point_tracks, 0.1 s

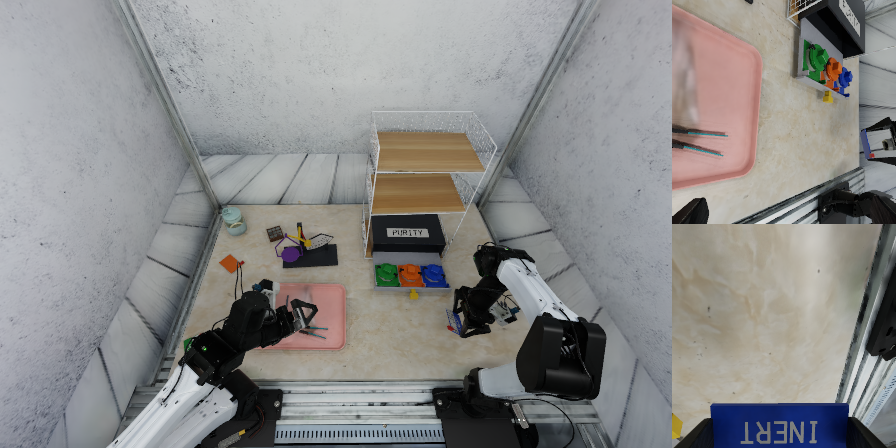R 351 275 792, -26 78 57, -10 57 -82, 75. L -89 239 725, 62 0 78, 66 -53 -53, 93. Camera 890, 0 -66 -75
0: (484.7, 294.9, 0.723)
1: (456.5, 308.1, 0.831)
2: (465.3, 337.0, 0.753)
10: (262.8, 330.7, 0.632)
11: (314.9, 308.5, 0.696)
12: (288.9, 324.3, 0.755)

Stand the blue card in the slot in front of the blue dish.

0: (469.1, 288.2, 0.726)
1: (428.5, 301.7, 0.810)
2: (441.1, 328.4, 0.736)
10: (276.0, 330.1, 0.638)
11: (324.7, 297.7, 0.683)
12: (308.3, 318.0, 0.755)
